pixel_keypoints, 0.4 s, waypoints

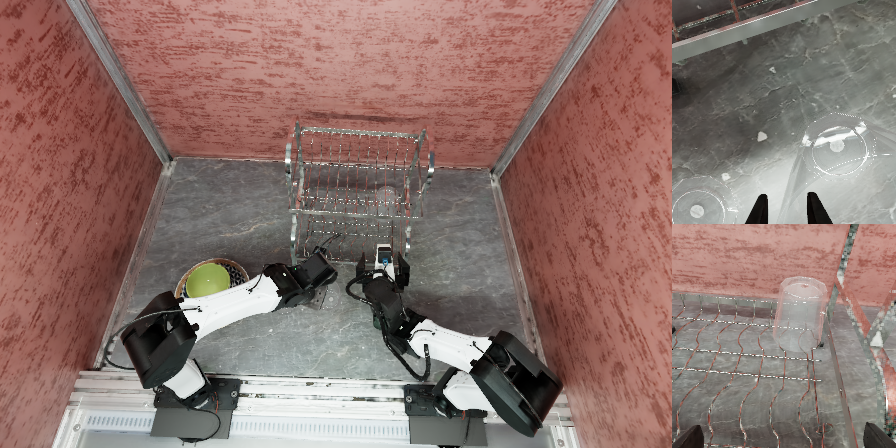R 118 88 932, 4 -71 70, 100 -2 -7, 87. L -64 182 955, 16 20 97, 93 30 -22, 21. Camera 991, 3 -51 -86

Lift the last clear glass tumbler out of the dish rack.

R531567573517506552553514554 L465581414490585420472574427
